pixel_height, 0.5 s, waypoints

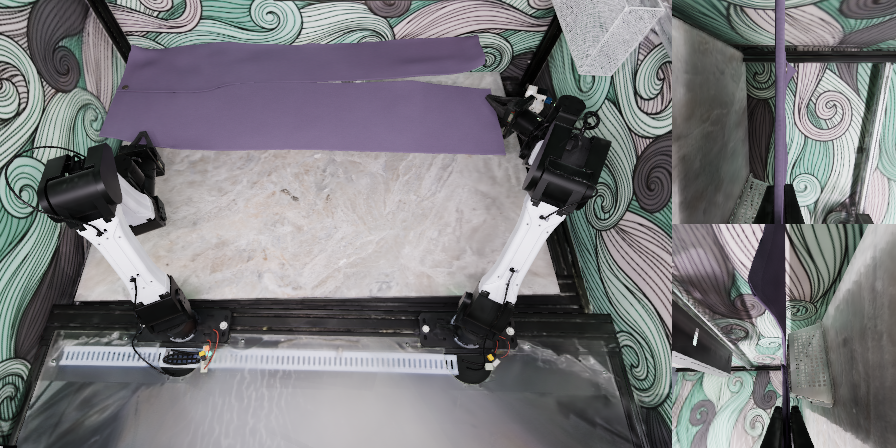R 367 732 718, -64 4 76, 2 100 -4, 5. L -488 748 630, -19 4 98, -2 -100 3, 4. Camera 862, -2 89 46, 100 2 0

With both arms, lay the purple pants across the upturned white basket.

R489104113500501499495 L144140103501496502496
